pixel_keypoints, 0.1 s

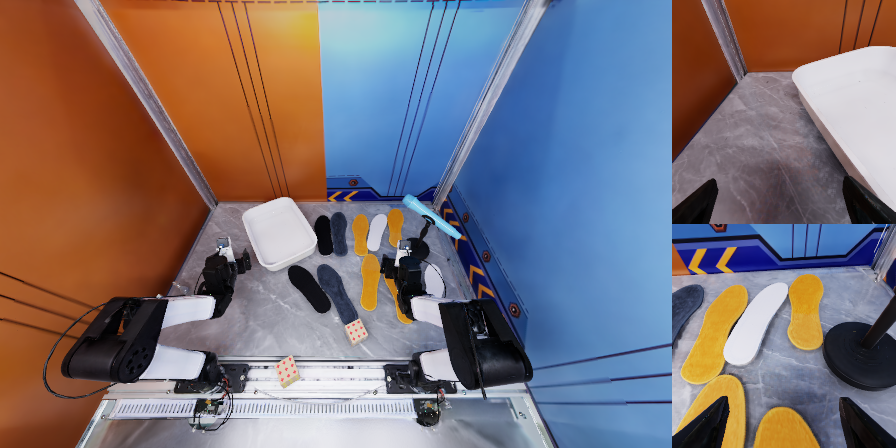R 227 129 810, 6 -40 91, 100 6 -4, 77. L -392 110 801, -27 -48 83, 96 -9 26, 92. Camera 788, -1 -65 -76

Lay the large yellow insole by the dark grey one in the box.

R558589479541560489565565486
